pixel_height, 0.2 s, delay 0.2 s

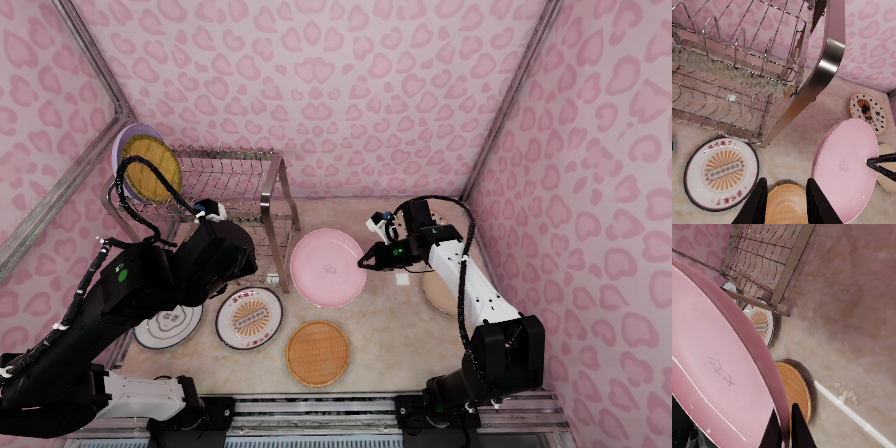R 65 668 425, -76 63 15, 63 67 40, 6. L -191 502 353, 10 62 78, 95 -30 12, 30. Camera 890, -1 77 64, 100 1 0

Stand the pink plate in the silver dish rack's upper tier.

R361260248510499507494 L265271348487499497499
